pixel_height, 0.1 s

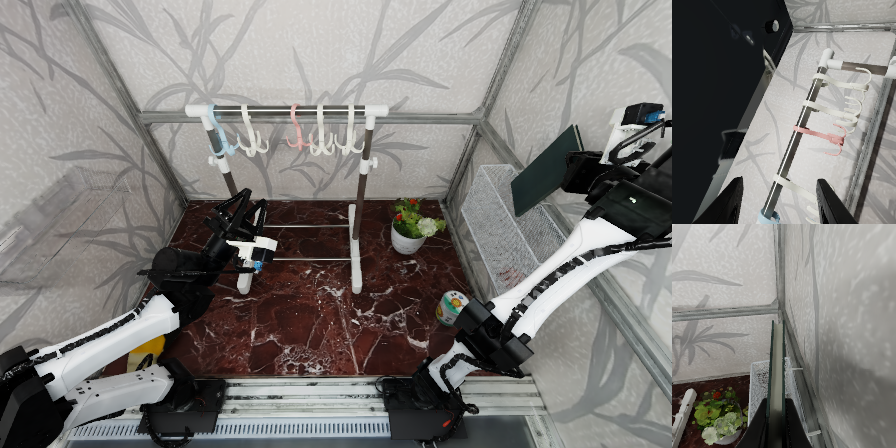R 462 303 447, 13 20 97, 99 2 -14, 10. L -167 388 414, 55 -53 64, 37 84 38, 49. Camera 843, 1 74 67, 100 -1 0

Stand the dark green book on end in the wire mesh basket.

R560171506489500502490 L254200454500500500501
